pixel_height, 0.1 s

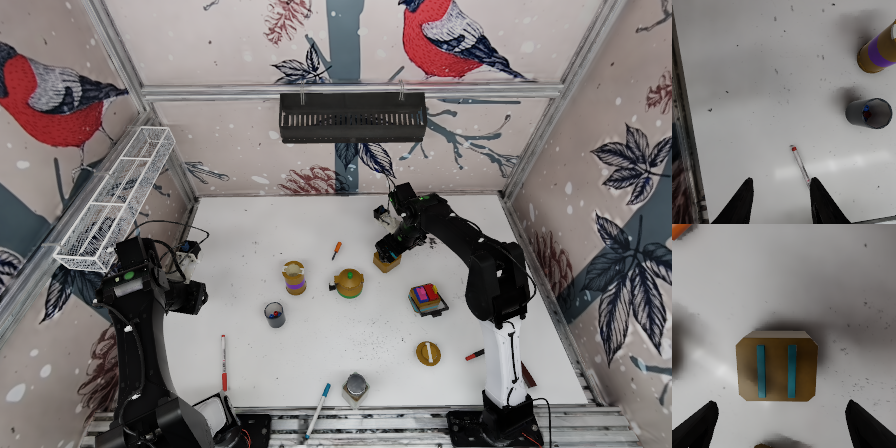R 169 805 565, -15 97 17, 80 1 60, 90. L -329 691 358, 6 91 42, 99 0 -16, 40. Camera 883, -1 77 64, 100 1 0

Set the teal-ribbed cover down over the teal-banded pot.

R394249082503499501501 L195297192500500500501
